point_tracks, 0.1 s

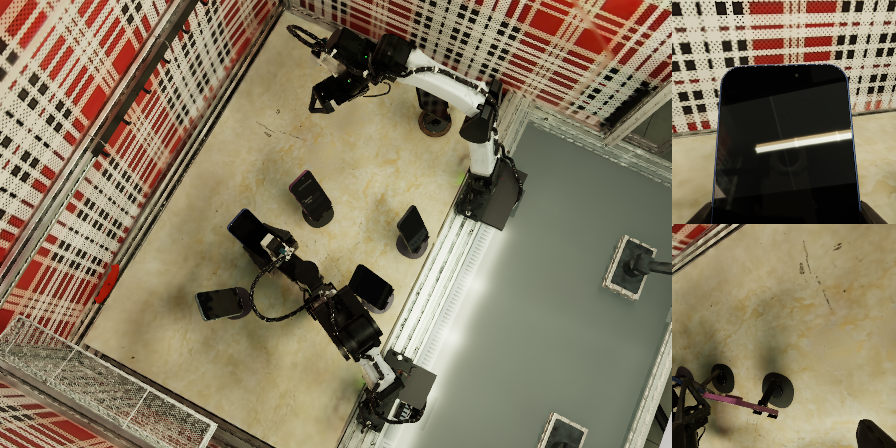R -21 -290 1385, -55 27 79, 64 -48 60, 93. L -196 37 1472, -78 -60 19, 63 -75 22, 72. Camera 1563, 0 -25 -97
0: (356.2, 76.9, 1.290)
1: (311.0, 109.4, 1.351)
2: (342.3, 92.5, 1.419)
10: (294.5, 268.0, 1.449)
11: (269.8, 225.0, 1.482)
12: (245.7, 252.5, 1.462)

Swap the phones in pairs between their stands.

0: (356.2, 77.0, 1.290)
1: (310.9, 109.4, 1.351)
2: (342.3, 92.5, 1.419)
10: (296.6, 270.6, 1.461)
11: (266.9, 233.6, 1.489)
12: (253.6, 248.8, 1.478)
